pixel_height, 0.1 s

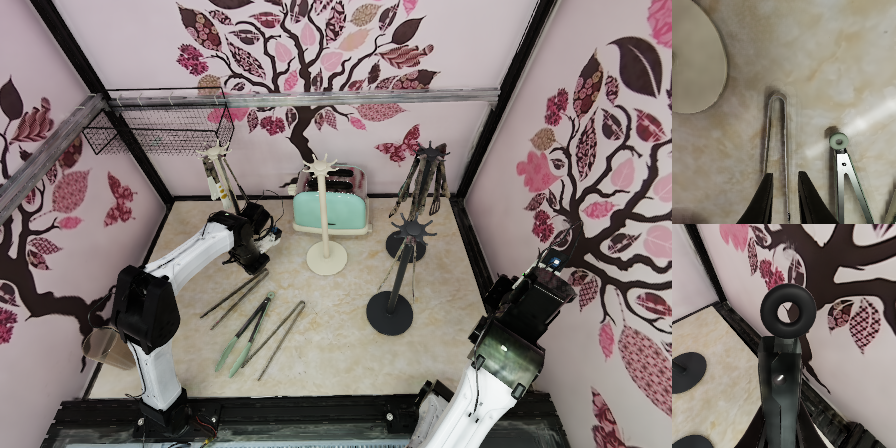R 366 554 288, 58 48 65, 75 0 -67, 18. L -253 781 480, -3 99 15, 77 12 -62, 19. Camera 883, -1 77 64, 100 2 0

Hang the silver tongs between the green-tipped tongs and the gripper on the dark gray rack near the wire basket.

R525288329500500500482 L254275075487498499501
